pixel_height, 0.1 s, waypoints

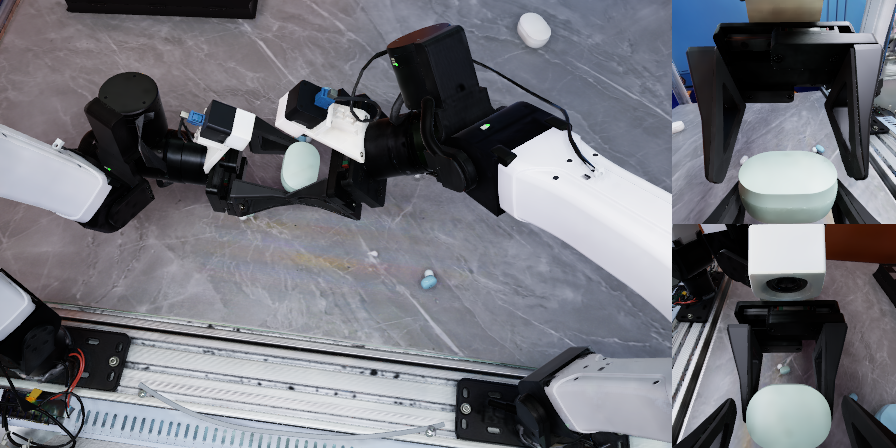R -33 532 321, -83 54 16, 12 -10 99, 77. L -47 557 325, 99 5 -12, -13 10 -99, 58. Camera 701, 0 91 42, 100 0 0

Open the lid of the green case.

R305164170500500501499 L294171144500499499488
